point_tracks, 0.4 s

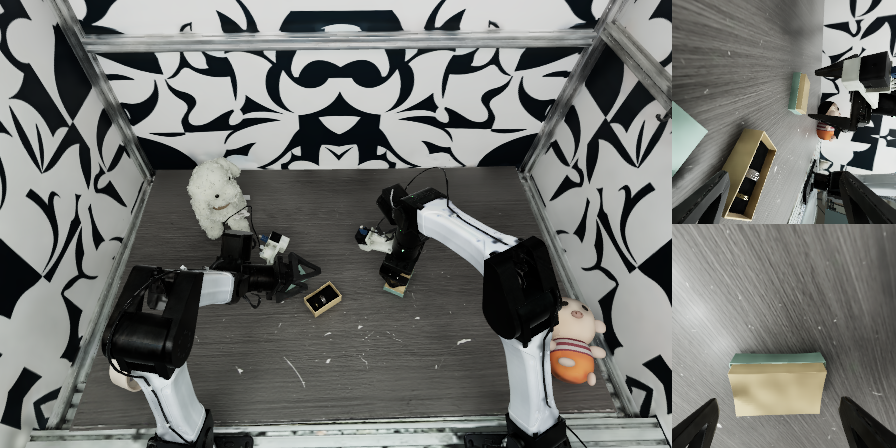R 151 107 952, -2 57 82, 43 -74 52, 90. L -63 127 914, 90 8 43, 40 -53 -75, 80. Camera 876, 1 -60 -80
0: (407.5, 242.1, 0.853)
1: (390.7, 287.2, 0.924)
2: (406.6, 250.8, 0.981)
10: (257.3, 277.9, 0.863)
11: (316.5, 269.5, 0.877)
12: (301.2, 288.0, 0.952)

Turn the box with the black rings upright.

0: (408.3, 239.4, 0.846)
1: (391.1, 285.5, 0.915)
2: (407.0, 248.8, 0.974)
10: (261.8, 280.6, 0.851)
11: (317.3, 256.8, 0.847)
12: (312.5, 278.7, 0.929)
